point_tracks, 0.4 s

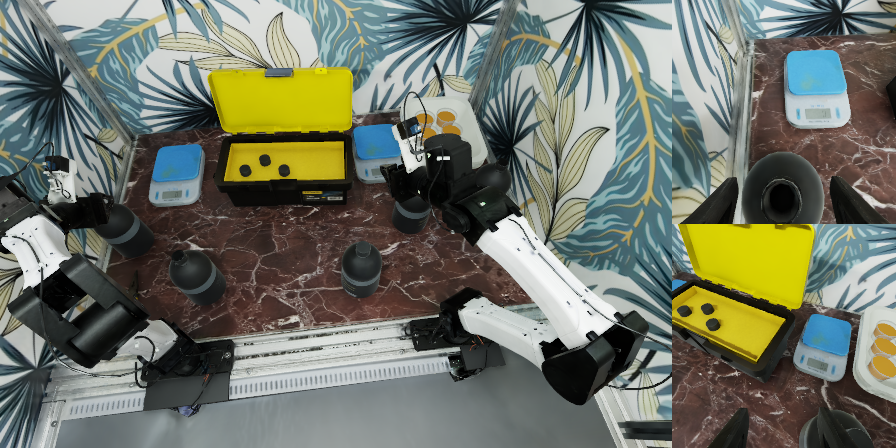R 123 -122 739, -39 -43 81, 89 -41 21, 46. L -546 -50 797, -4 -34 94, 100 -6 2, 63. Camera 852, -2 -51 -86
0: (429.9, 184.8, 0.641)
1: (381.3, 171.4, 0.732)
2: (408.3, 159.6, 0.746)
10: (56.5, 219.6, 0.685)
11: (112.6, 200.8, 0.798)
12: (75.5, 203.1, 0.797)

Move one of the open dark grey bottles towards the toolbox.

0: (430.0, 184.7, 0.642)
1: (381.4, 171.4, 0.732)
2: (408.4, 159.6, 0.746)
10: (60.9, 222.1, 0.696)
11: (115.2, 204.1, 0.811)
12: (78.7, 206.8, 0.809)
